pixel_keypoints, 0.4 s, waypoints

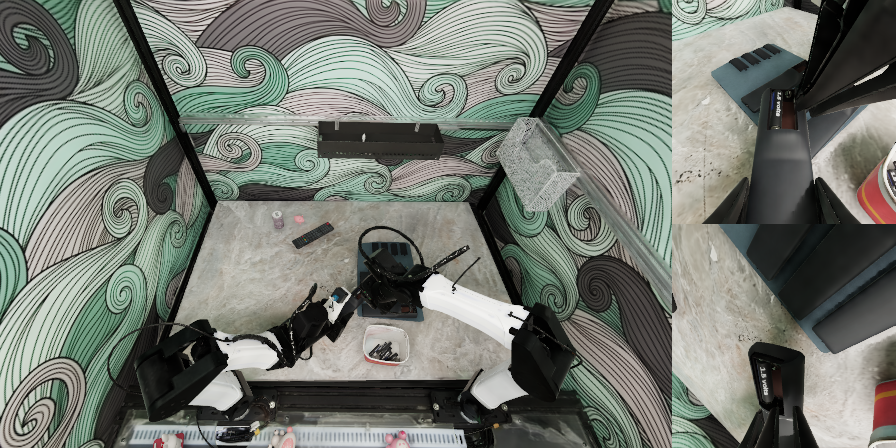R 87 211 841, -37 35 86, 61 79 -6, 11. L 24 250 843, 62 -19 76, 71 55 -44, 44. Camera 901, 2 -64 -77

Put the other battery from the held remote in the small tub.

R548596507523599504528608505 L481655500511630512505624488
